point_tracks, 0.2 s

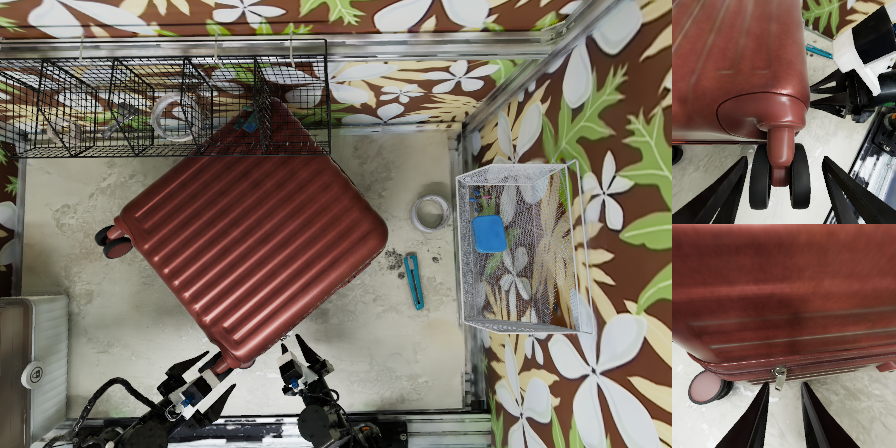R -95 260 792, -48 -72 50, 84 -54 3, 31. L -232 287 710, 55 -41 73, 65 76 -6, 75. Camera 933, 0 -7 -100
0: (317.4, 397.6, 0.732)
1: (282.2, 350.9, 0.791)
2: (302.1, 338.0, 0.793)
10: (160.8, 422.3, 0.623)
11: (231.9, 391.7, 0.707)
12: (201.0, 353.3, 0.713)

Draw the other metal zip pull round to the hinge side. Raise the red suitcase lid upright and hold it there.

0: (317.3, 397.6, 0.732)
1: (282.3, 350.8, 0.791)
2: (302.0, 338.1, 0.793)
10: (162.1, 419.0, 0.633)
11: (231.6, 389.6, 0.719)
12: (201.0, 351.4, 0.724)
